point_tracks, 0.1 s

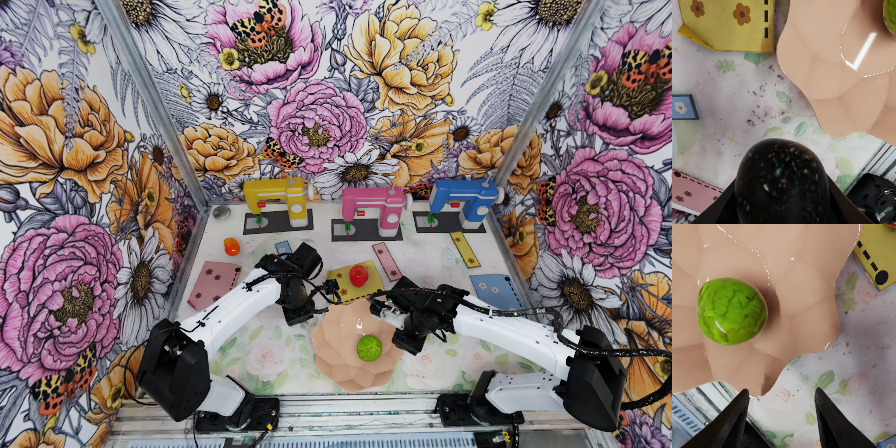R 178 296 815, -15 54 83, 47 -70 54, 58. L -99 233 833, 7 55 83, 35 77 -54, 58. Camera 912, 0 -65 -76
0: (420.1, 322.8, 0.716)
1: (397.7, 348.8, 0.794)
2: (408.0, 322.4, 0.837)
10: (291.3, 294.0, 0.733)
11: (303.9, 323.4, 0.812)
12: (295.7, 297.1, 0.853)

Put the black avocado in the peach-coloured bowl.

0: (437.3, 320.9, 0.718)
1: (412.6, 342.1, 0.804)
2: (420.8, 319.1, 0.838)
10: (302.7, 302.3, 0.715)
11: (316.3, 330.6, 0.794)
12: (305.8, 306.1, 0.834)
